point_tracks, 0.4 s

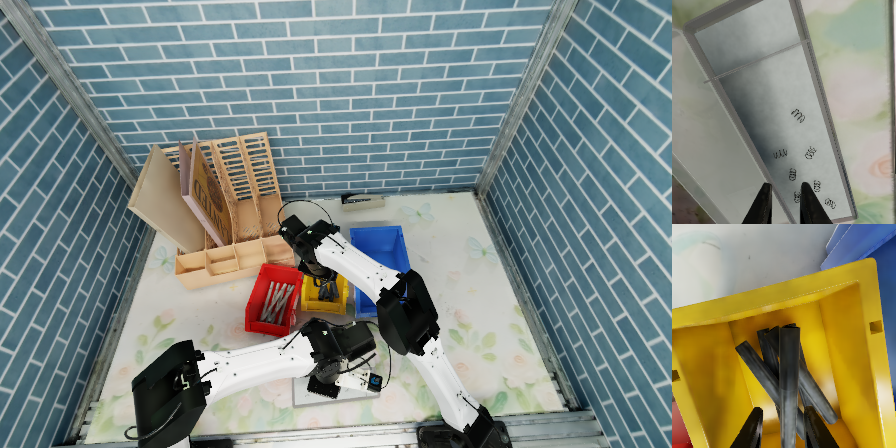R -31 135 926, 10 37 92, 94 27 -21, 26. L -12 360 780, 6 60 80, -25 78 -57, 17. Camera 888, -2 -62 -79
0: (318.1, 260.8, 0.816)
1: (317.1, 270.2, 0.931)
2: (332.5, 275.1, 0.922)
10: (326.7, 365.3, 0.684)
11: (328.7, 387.3, 0.769)
12: (332.8, 370.6, 0.790)

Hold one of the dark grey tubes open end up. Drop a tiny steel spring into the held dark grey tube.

0: (318.7, 263.0, 0.822)
1: (317.7, 272.1, 0.937)
2: (333.0, 277.1, 0.927)
10: (324.0, 366.0, 0.693)
11: (325.2, 388.7, 0.777)
12: (330.3, 372.0, 0.799)
